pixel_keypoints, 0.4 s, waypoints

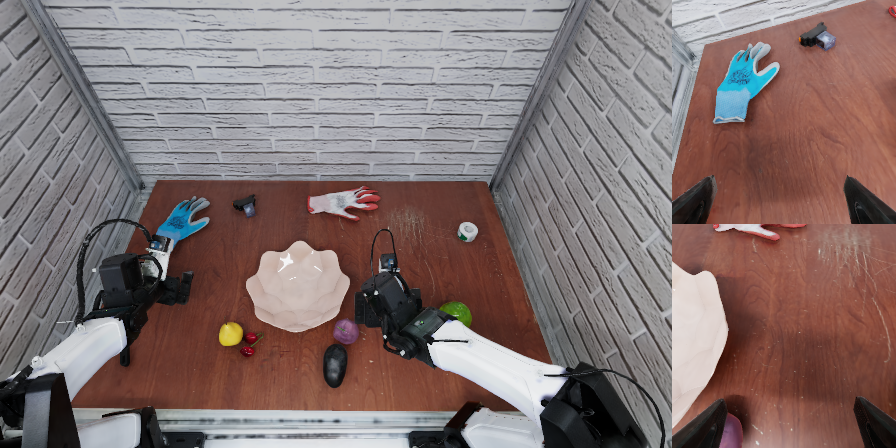R 106 168 840, -6 -11 99, 100 -4 5, 86. L -391 113 873, 1 -26 97, 97 23 5, 90. Camera 870, 1 -63 -77

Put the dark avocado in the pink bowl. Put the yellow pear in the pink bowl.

R531662449506650461552654449 L310604475365608465333568494
